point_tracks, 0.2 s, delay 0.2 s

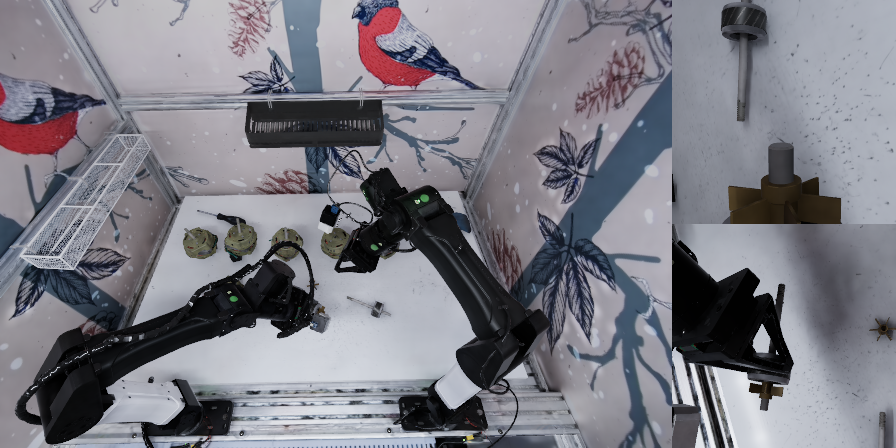R 14 85 674, -60 50 62, 32 -55 77, 33. L -64 216 775, 59 28 76, -31 94 -11, 44. Camera 880, -1 -64 -77
0: (380.7, 236.4, 0.600)
1: (338.7, 270.9, 0.654)
2: (346.1, 255.2, 0.695)
10: (275.2, 306.3, 0.684)
11: (306.4, 322.4, 0.771)
12: (314.5, 297.6, 0.778)

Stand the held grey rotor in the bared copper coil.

0: (372.6, 239.2, 0.615)
1: (335.6, 277.3, 0.665)
2: (342.2, 262.4, 0.706)
10: (287.2, 310.5, 0.677)
11: (306.6, 311.8, 0.788)
12: (311.0, 305.3, 0.788)
